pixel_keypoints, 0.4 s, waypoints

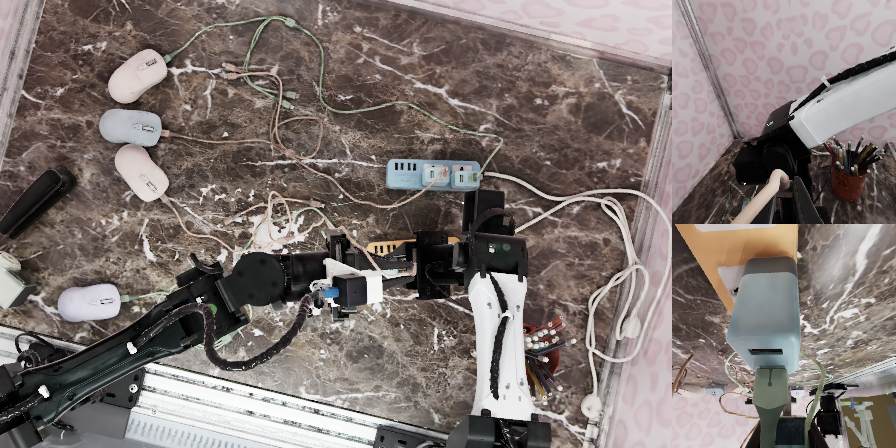R 90 67 1054, -65 7 76, 3 100 -6, 26. L 81 58 807, 100 -4 8, 3 99 9, 14. Camera 1169, 1 -4 -100

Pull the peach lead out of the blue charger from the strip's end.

R615561493555552491555570492 L477569569563574592563551596
